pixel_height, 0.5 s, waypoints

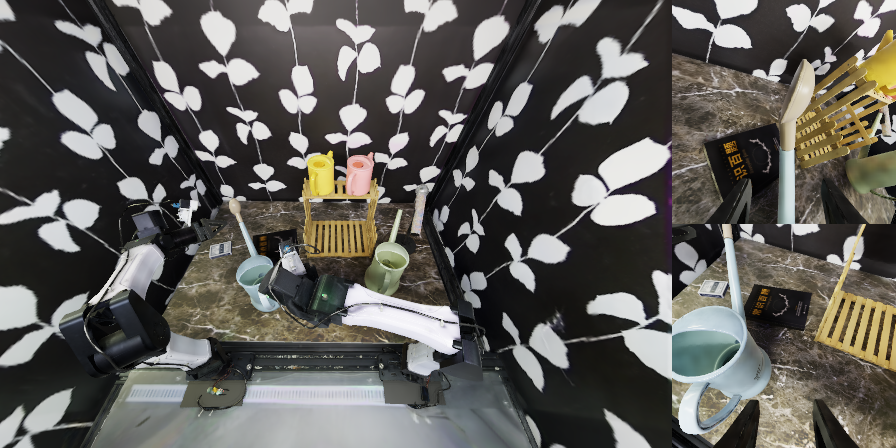R -117 531 262, -36 61 71, 90 3 43, 41. L -408 555 451, 60 35 72, 72 -62 -31, 50. Camera 799, 1 77 64, 100 -1 0

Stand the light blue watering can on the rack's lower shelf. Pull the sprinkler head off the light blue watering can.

R267305218488497492501 L221225244500500500500
